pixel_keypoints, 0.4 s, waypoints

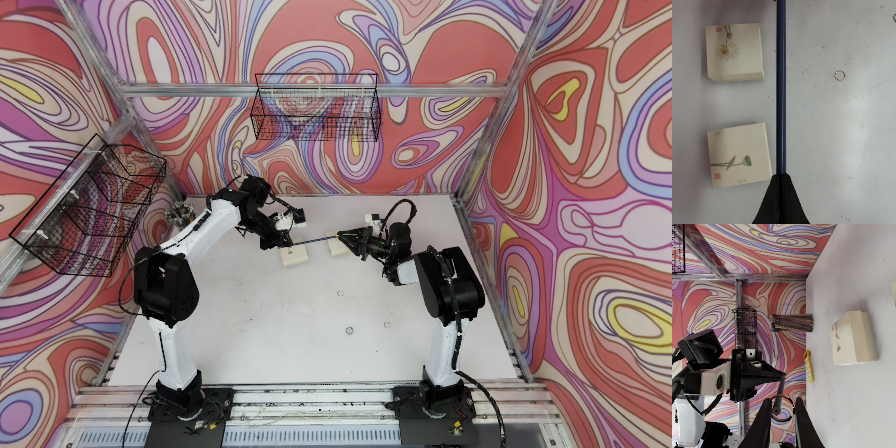R 19 38 903, -91 -27 30, 6 64 76, 18. L -143 58 885, 53 48 70, 16 75 -64, 5. Camera 878, 0 -63 -77

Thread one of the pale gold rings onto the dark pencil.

R543534496506513503506522492 L425500500453532503453526497
